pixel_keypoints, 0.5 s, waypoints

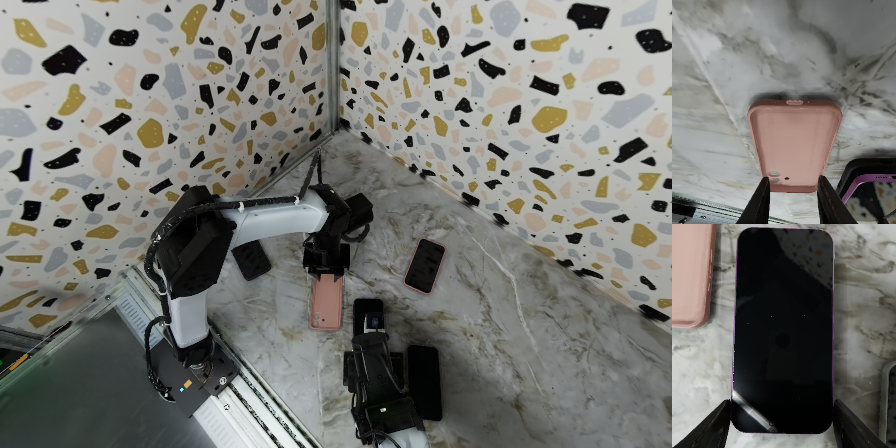R 75 292 678, 1 4 100, 100 1 -1, 71. L -21 127 750, -1 69 73, 100 3 -1, 31. Camera 769, 0 -51 -86

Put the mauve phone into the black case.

R542742510516705507553705509 L491531500500579500482578500
